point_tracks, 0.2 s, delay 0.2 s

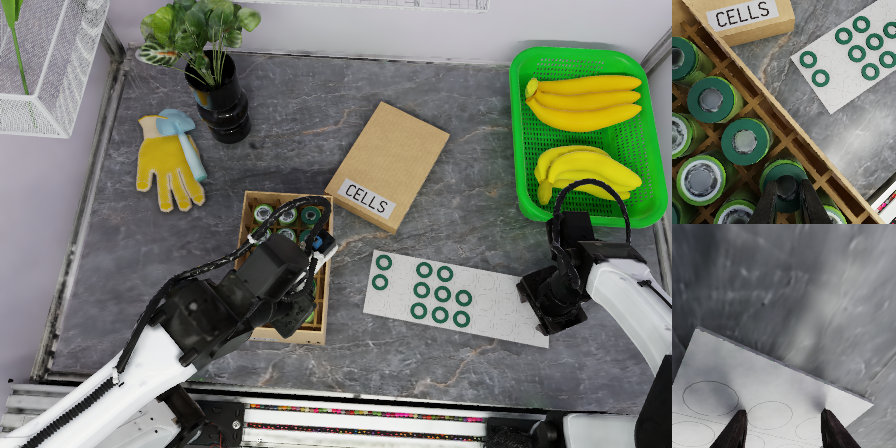R 356 159 883, -1 44 90, 36 84 -40, 50. L -52 96 748, 36 -3 93, 70 67 -25, 17. Camera 901, 0 -34 -94
0: (563.0, 291.5, 0.775)
1: (524.4, 294.9, 0.897)
2: (544.7, 330.4, 0.869)
10: (262.2, 301.1, 0.636)
11: (310.2, 295.7, 0.743)
12: (293.7, 278.6, 0.752)

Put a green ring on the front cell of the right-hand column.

0: (562.3, 292.5, 0.776)
1: (524.0, 296.2, 0.898)
2: (544.1, 331.8, 0.870)
10: (256.2, 299.4, 0.592)
11: (318.6, 288.5, 0.692)
12: (288.8, 261.9, 0.706)
